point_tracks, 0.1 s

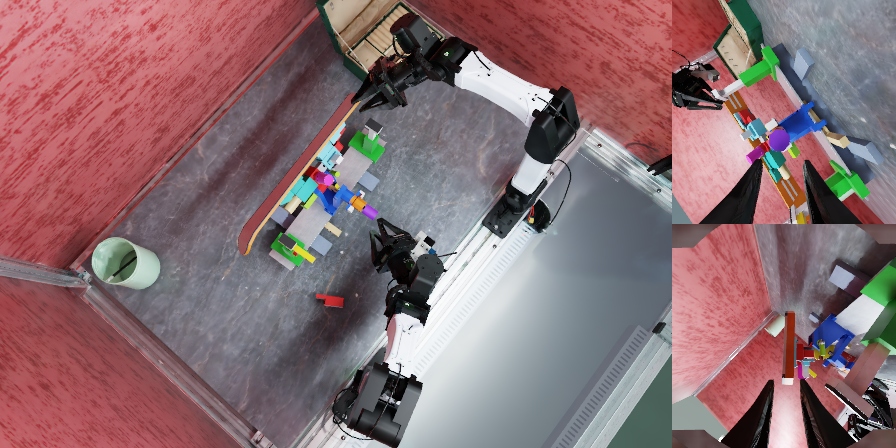R 55 -269 1158, -80 47 38, 60 56 57, 25. L 99 12 1209, -45 -77 46, -31 62 72, 39. Camera 1323, 0 -20 -98
0: (406.4, 72.8, 1.112)
1: (355.0, 96.7, 1.146)
2: (366.4, 110.6, 1.171)
10: (404.8, 270.7, 1.154)
11: (373.8, 236.7, 1.230)
12: (383.2, 221.2, 1.187)

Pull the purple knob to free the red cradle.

0: (406.5, 72.8, 1.113)
1: (355.1, 96.8, 1.146)
2: (366.4, 110.6, 1.171)
10: (406.2, 269.4, 1.157)
11: (375.9, 233.8, 1.231)
12: (385.2, 219.2, 1.184)
